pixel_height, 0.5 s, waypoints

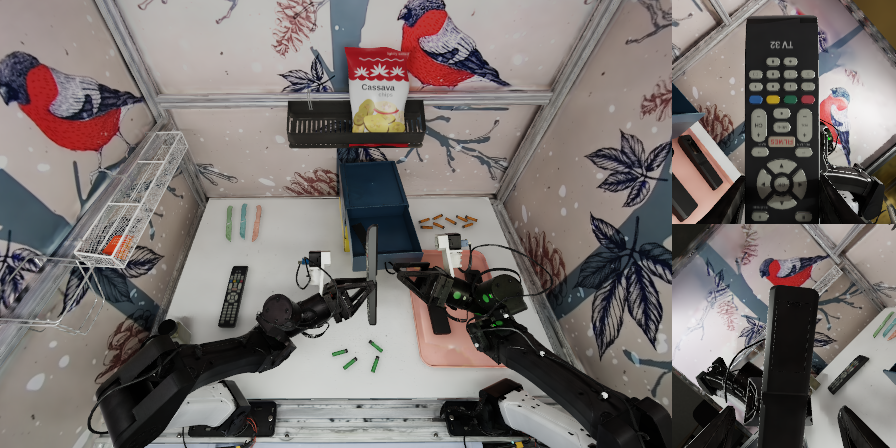R 132 563 336, -94 -19 28, 7 72 69, 74. L 62 583 319, 90 -27 34, 1 -76 -65, 48. Camera 880, -1 77 64, 100 1 0

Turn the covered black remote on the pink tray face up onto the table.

R397291255491495470443 L334288261488492529482
